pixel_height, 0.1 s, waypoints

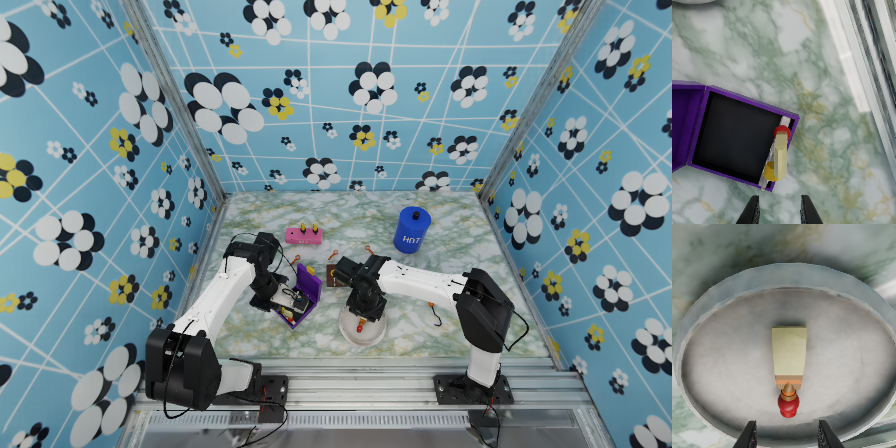R 78 822 303, -4 100 -7, 90 0 -43, 35. L -161 754 307, 23 97 -8, -40 2 -92, 24. Camera 884, 0 78 62, 100 1 0

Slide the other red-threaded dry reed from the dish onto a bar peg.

R362317053500501500499 L281305130500500500501
